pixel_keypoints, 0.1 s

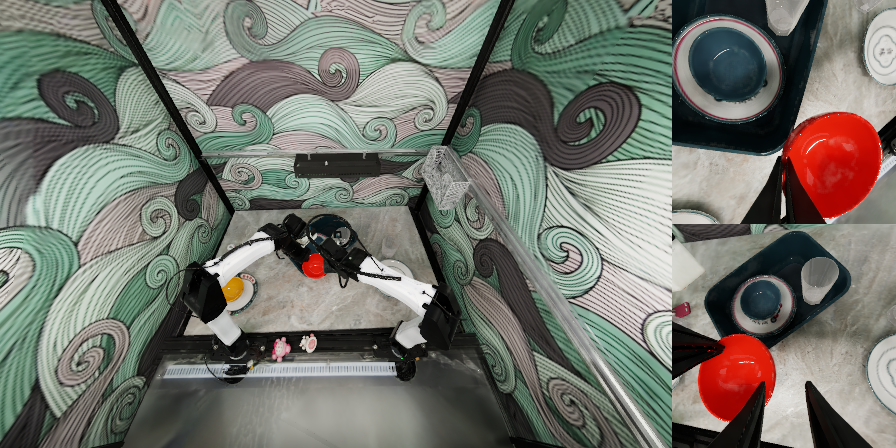R -8 150 791, -17 10 98, 99 0 17, 41. L -125 147 843, 34 49 80, 80 30 -52, 5. Camera 894, -1 -65 -76

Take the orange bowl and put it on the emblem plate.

R500558495485551495504552498 L456535502472552506470551498
